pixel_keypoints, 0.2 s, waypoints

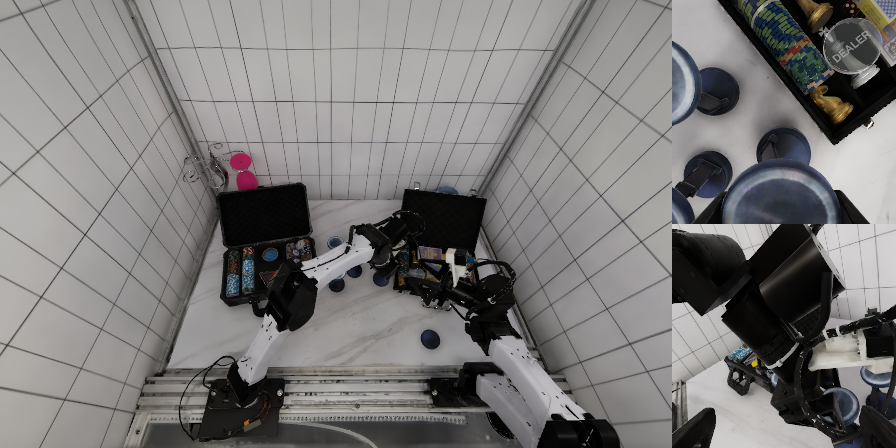R 225 129 737, -83 -42 37, 54 -39 75, 92. L 155 140 889, 26 41 88, 66 59 -47, 61. Camera 892, 0 -64 -77

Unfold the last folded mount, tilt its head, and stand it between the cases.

R626605500574588496588554504 L541551508548575518539563496
